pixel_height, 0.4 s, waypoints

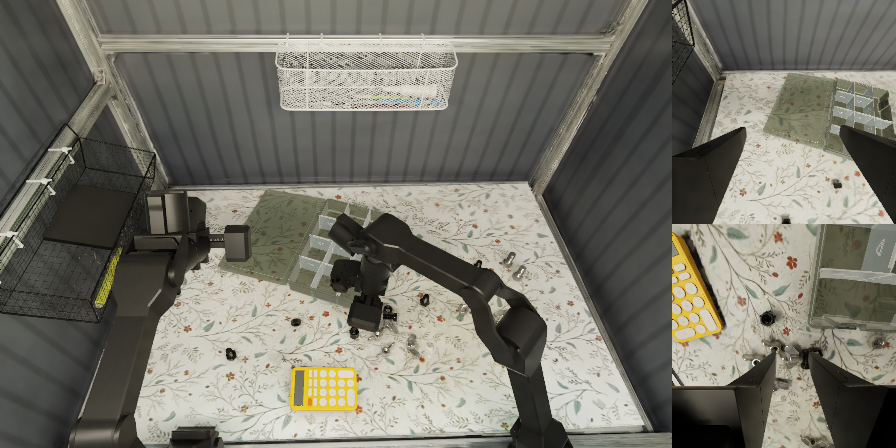R 71 775 413, -4 100 0, 26 1 97, 29. L -242 595 459, 0 65 76, 100 -1 1, 86. Camera 887, 0 77 63, 100 0 0

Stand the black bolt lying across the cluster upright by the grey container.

R376304051495504482500 L209236292500500500500
